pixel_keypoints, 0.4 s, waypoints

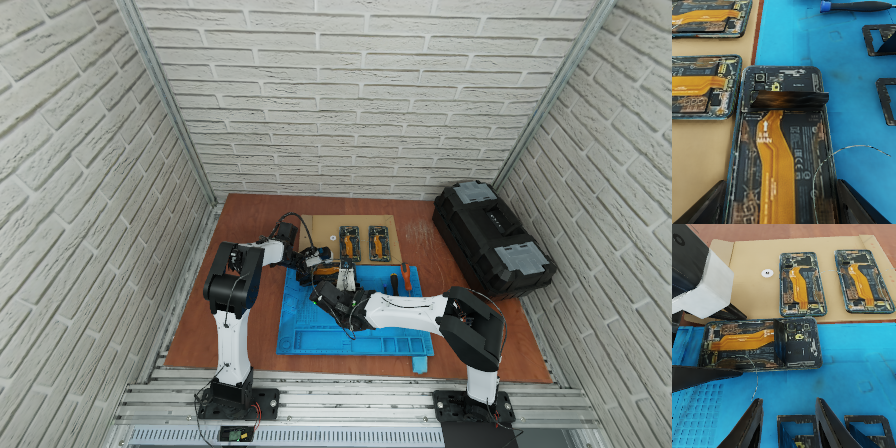R 27 190 892, 1 -21 98, 100 1 0, 40. L -47 164 996, 73 38 57, 3 81 -59, 77. Camera 894, 2 -64 -77

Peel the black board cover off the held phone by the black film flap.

R506615519494588517515589517 L459561501487590505487569485
